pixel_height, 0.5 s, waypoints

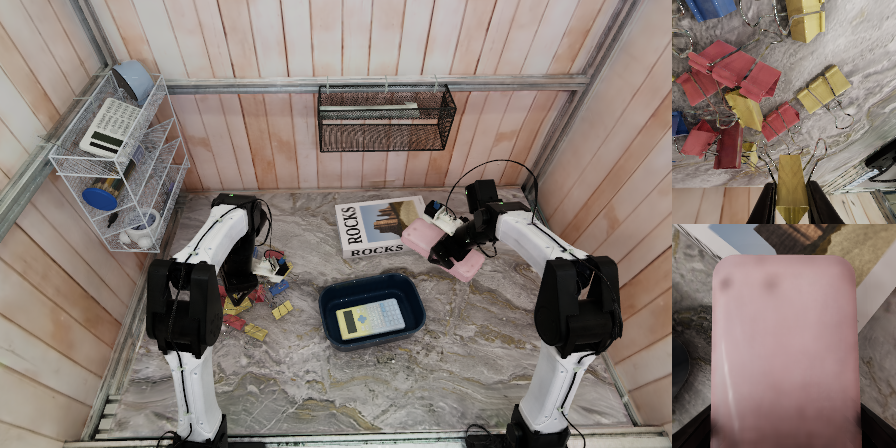R 270 790 572, -34 89 32, 68 -1 74, 87. L -237 782 427, -21 93 -29, 43 -18 -89, 20. Camera 886, 0 77 64, 100 1 0

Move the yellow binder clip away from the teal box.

R421265107499461503489 L235297108500500500487
